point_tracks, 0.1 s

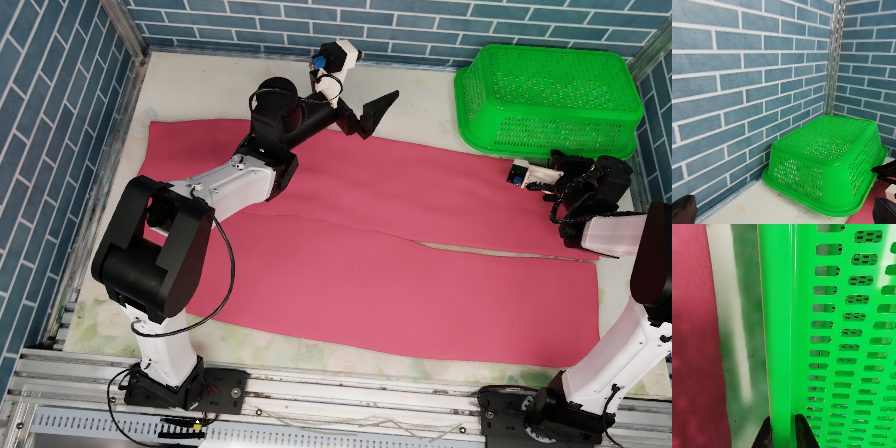R 457 -140 910, 5 -67 74, 4 -74 -67, 13. L 60 -239 708, 81 -56 16, 58 76 -31, 94. Camera 824, 1 -38 -93
0: (574.7, 192.6, 0.822)
1: (551.4, 163.6, 0.922)
2: (557.3, 150.4, 0.899)
10: (312.1, 115.1, 0.689)
11: (394.6, 100.2, 0.690)
12: (352.2, 54.5, 0.725)

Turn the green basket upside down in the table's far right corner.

0: (572.7, 196.0, 0.827)
1: (549.1, 169.7, 0.930)
2: (554.2, 157.4, 0.911)
10: (312.1, 115.1, 0.689)
11: (394.7, 100.3, 0.690)
12: (352.2, 54.4, 0.725)
